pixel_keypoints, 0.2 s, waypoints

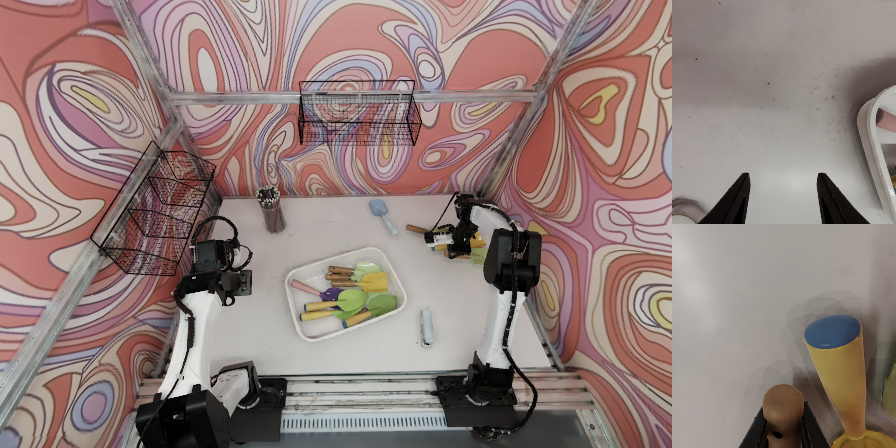R 418 108 1016, 0 64 77, 17 -76 63, 22. L -274 167 806, -1 17 98, 100 -5 2, 50. Camera 892, -1 -63 -78

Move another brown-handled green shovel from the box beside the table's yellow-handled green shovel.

R628514499617548506616541492 L390589500416586500395588500
